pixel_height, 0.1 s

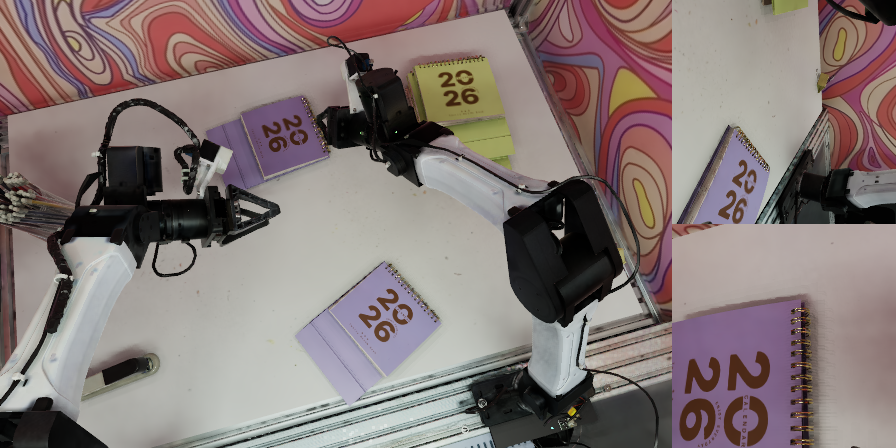R -4 706 415, -55 63 55, 83 43 35, 48. L -107 614 198, 90 41 18, 41 -91 0, 60. Camera 790, 0 96 29, 100 0 0

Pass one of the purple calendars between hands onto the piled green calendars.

R324115063500500500501 L265216176500500500501
